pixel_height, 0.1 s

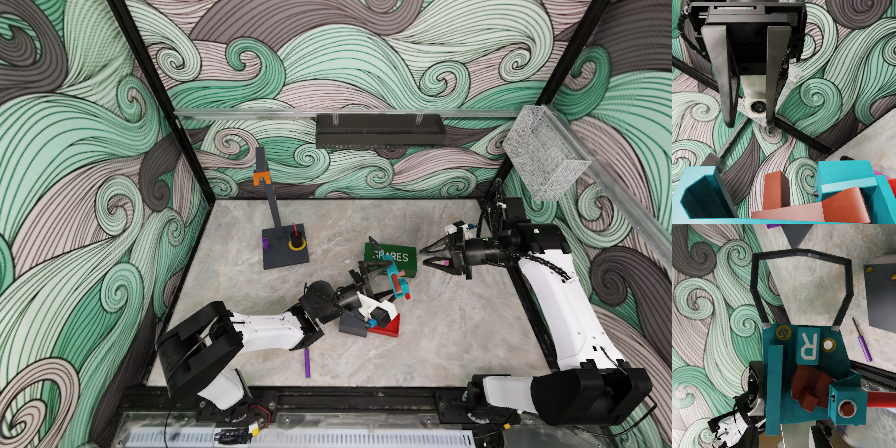R 207 567 376, -87 46 19, 38 85 -37, 27. L 130 616 349, 91 -16 39, 32 86 -39, 84. Camera 879, 0 77 64, 100 0 0

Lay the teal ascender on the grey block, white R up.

R426257311500500500501 L392274281506500492490
